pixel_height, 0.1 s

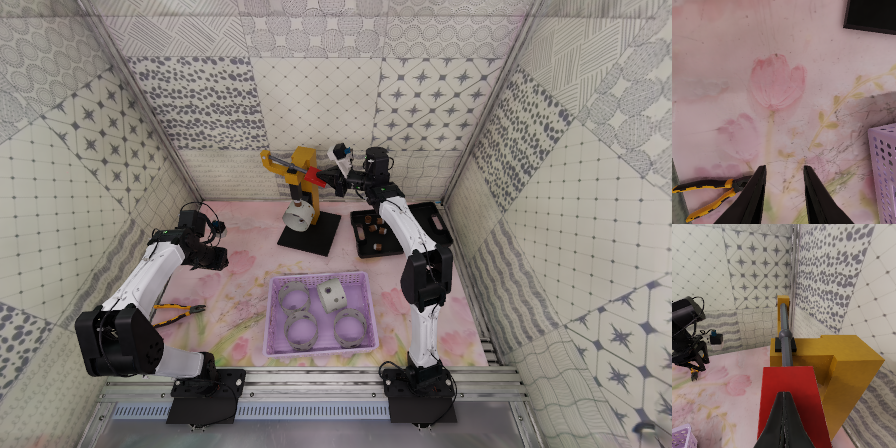R -43 526 622, -94 10 32, 32 -4 95, 0. L -376 741 436, 6 95 32, 99 -1 -14, 32. Camera 895, 0 78 63, 100 -1 0

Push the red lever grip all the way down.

R320167404493499511500 L220263154500500500499
